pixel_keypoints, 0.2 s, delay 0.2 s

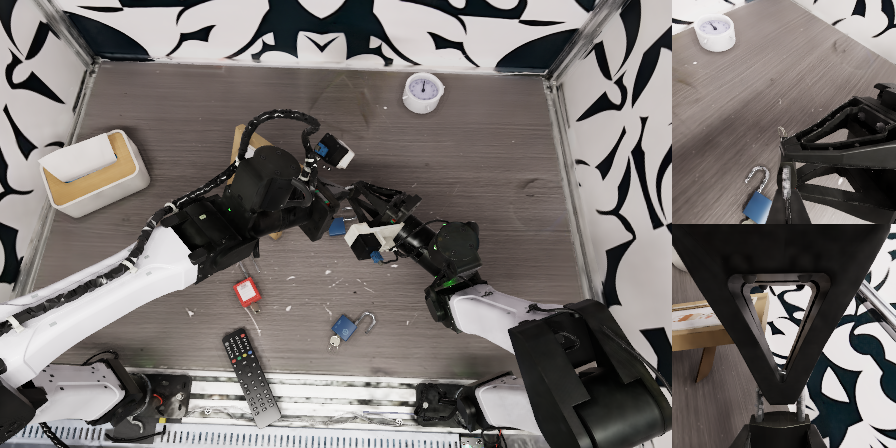R 39 -50 654, -75 -62 21, 40 -69 -61, 31. L 7 -49 630, 68 -23 70, 63 68 -38, 4. Camera 777, 1 -34 -94

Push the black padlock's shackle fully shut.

R580522499520463481525450510 L448477500509460500501450499
